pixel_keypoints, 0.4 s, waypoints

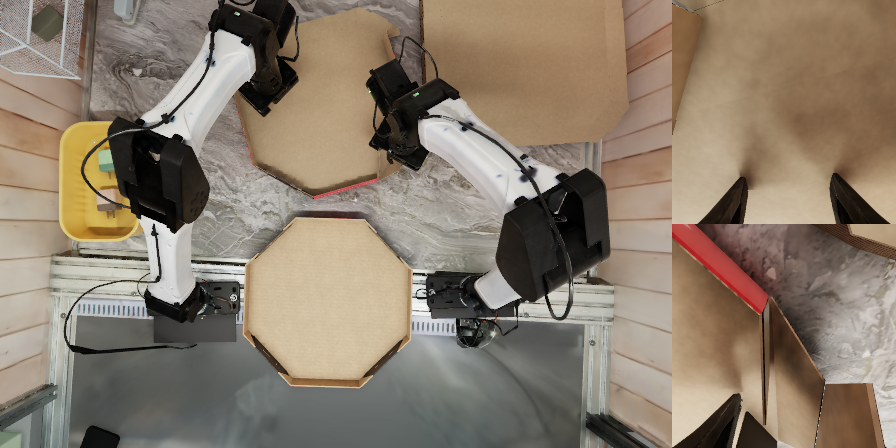R 131 -155 716, 5 3 100, 87 50 -5, 63. L -134 -275 730, -1 0 100, 68 -73 1, 59. Camera 739, 0 -2 -100

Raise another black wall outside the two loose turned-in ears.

R563359481537373483569398486 L431281523456299520429339518
